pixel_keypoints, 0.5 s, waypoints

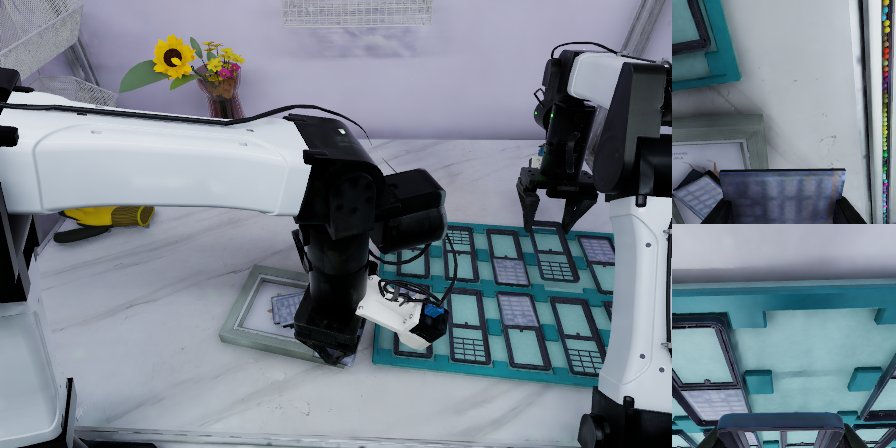R 353 2 709, -1 91 42, 99 7 -13, 53. L 3 134 508, 1 73 68, -29 65 -70, 51. Camera 558, -2 -73 -68

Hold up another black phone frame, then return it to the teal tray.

R616438393584545405623554401 L504571503495706503511637498
